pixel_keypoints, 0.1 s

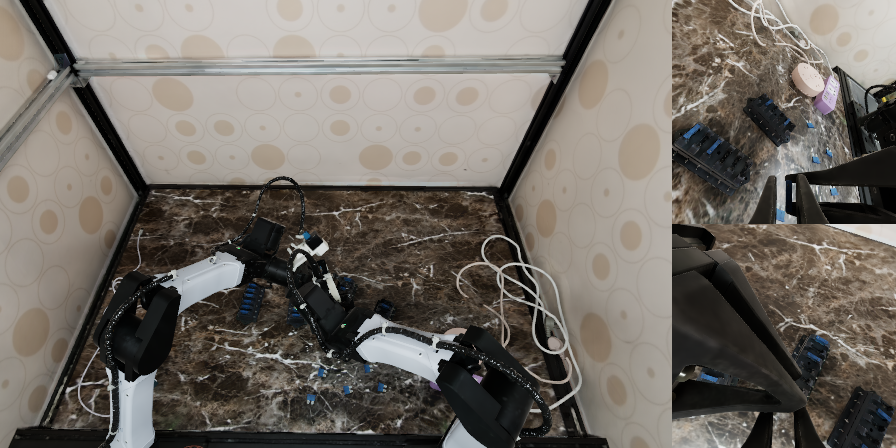R -15 173 901, -7 -16 98, 96 -26 3, 16. L -23 149 906, 90 37 24, 12 31 -94, 13. Camera 929, -1 -62 -79

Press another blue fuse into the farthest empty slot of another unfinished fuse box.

R497644500487615500500610500 L442570501491601504489594497
